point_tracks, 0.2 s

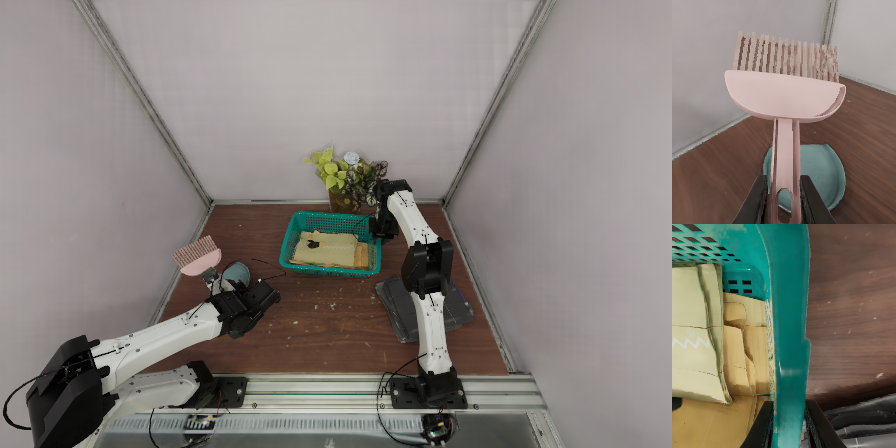R 159 63 851, -6 66 75, 99 10 -2, 22. L -351 181 688, -69 -33 65, 70 -54 46, 21. Camera 798, -1 -65 -76
0: (385.8, 219.2, 0.761)
1: (373.1, 240.4, 0.851)
2: (384.4, 241.6, 0.850)
10: (235.2, 306.8, 0.610)
11: (225.4, 279.7, 0.697)
12: (212.7, 288.7, 0.678)

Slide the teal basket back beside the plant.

0: (389.8, 218.8, 0.762)
1: (375.7, 239.9, 0.854)
2: (393.3, 240.9, 0.850)
10: (235.2, 306.8, 0.610)
11: (222.2, 281.9, 0.692)
12: (215.9, 286.4, 0.683)
